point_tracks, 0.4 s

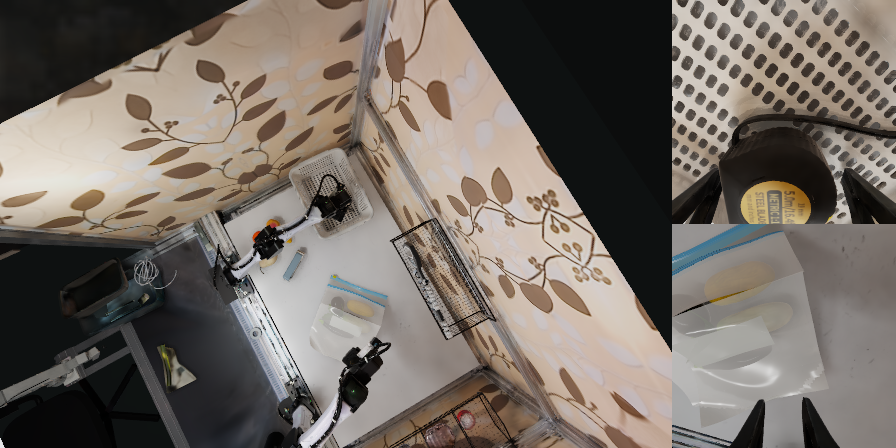R 91 488 1180, 15 -8 99, 76 65 -6, 28. L -21 -71 1389, 5 -6 100, 90 43 -2, 92. Camera 1404, 0 -11 -99
0: (357.3, 369.3, 1.062)
1: (355.1, 348.0, 1.181)
2: (364.7, 356.5, 1.178)
10: (329.4, 208.4, 1.270)
11: (342.5, 213.6, 1.388)
12: (319.9, 202.8, 1.390)

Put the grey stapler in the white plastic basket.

0: (357.3, 369.4, 1.062)
1: (355.1, 348.0, 1.182)
2: (364.8, 356.5, 1.178)
10: (328.9, 208.4, 1.254)
11: (342.8, 213.2, 1.372)
12: (319.8, 202.3, 1.375)
